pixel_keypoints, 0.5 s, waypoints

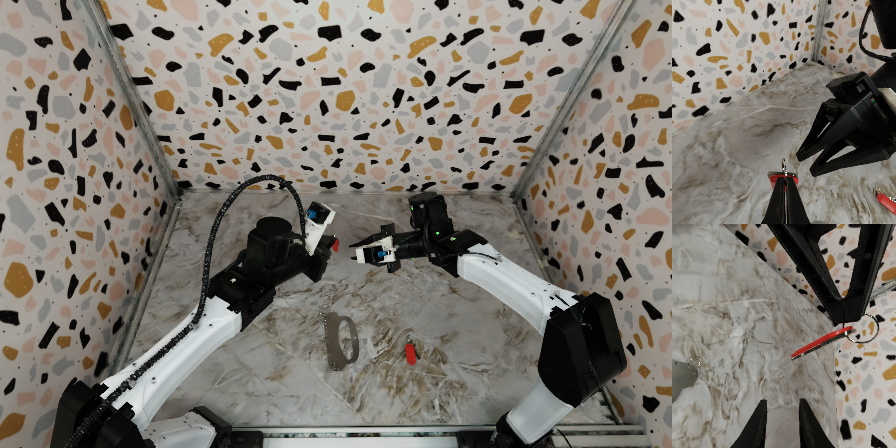R 45 62 801, -90 15 42, -16 -99 0, 23. L -12 36 747, 63 -29 72, 73 53 -43, 2. Camera 875, 2 -64 -77

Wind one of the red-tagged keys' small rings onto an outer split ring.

R543569581516632549503607571 L438567475485539481480532478
